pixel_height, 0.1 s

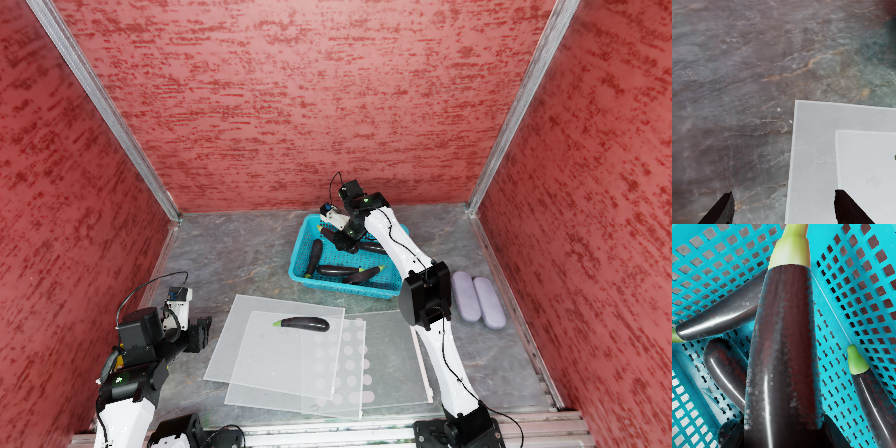R 10 760 560, -31 93 22, 61 1 79, 37. L -357 726 300, 4 66 75, 100 0 -5, 56. Camera 881, -1 77 64, 100 1 0

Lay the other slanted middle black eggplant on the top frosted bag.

R334258161499478500463 L197320155500500500499
